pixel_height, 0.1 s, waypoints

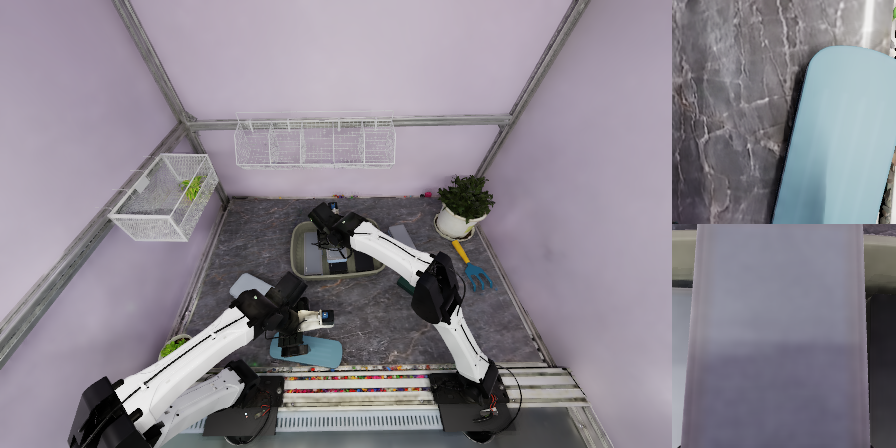R -7 670 482, -5 83 55, 99 0 11, 68. L -87 702 184, 37 93 3, 7 1 -100, 88. Camera 795, 0 77 63, 100 1 0

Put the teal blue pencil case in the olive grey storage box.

R336239125500501499458 L308336096498510495501
